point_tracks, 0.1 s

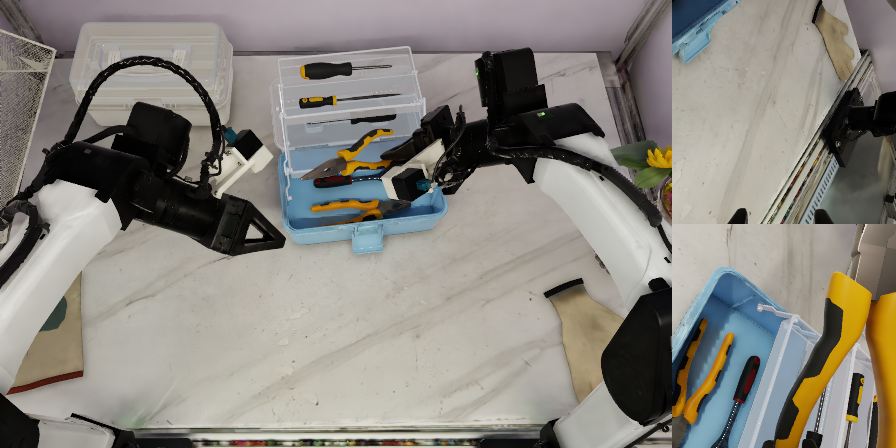R 78 -89 747, -78 8 62, -36 -86 -35, 12. L -85 18 690, 80 31 52, 50 14 -85, 26. Camera 855, 0 -41 -91
0: (474.3, 145.1, 0.673)
1: (396.5, 170.1, 0.753)
2: (388.8, 149.1, 0.741)
10: (180.8, 207.7, 0.628)
11: (276.8, 241.3, 0.671)
12: (262.7, 235.5, 0.710)

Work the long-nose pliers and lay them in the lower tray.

0: (473.9, 128.1, 0.690)
1: (401.5, 160.9, 0.771)
2: (396.0, 148.1, 0.767)
10: (195.3, 193.5, 0.634)
11: (281.6, 227.3, 0.699)
12: (267.5, 216.0, 0.729)
